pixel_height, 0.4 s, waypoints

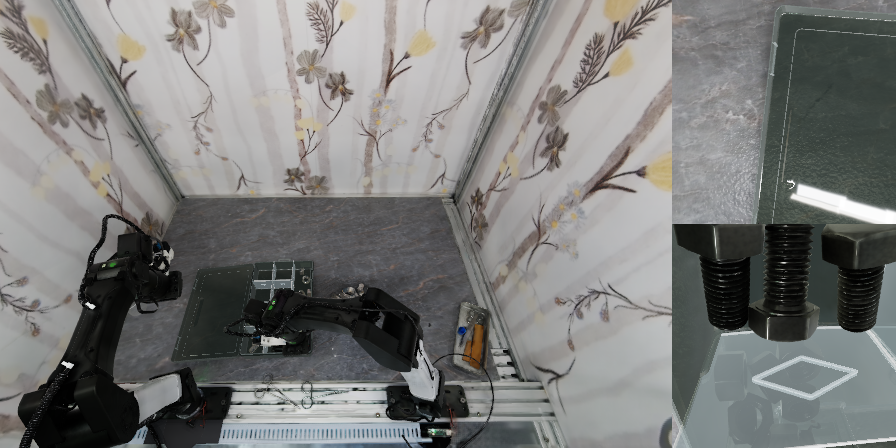R -96 840 271, 12 99 9, -5 -9 100, 12. L -441 725 366, -5 95 32, 99 0 16, 20. Camera 887, 0 77 64, 100 0 0

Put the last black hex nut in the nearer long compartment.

R303341053499500500488 L174292161500500500499
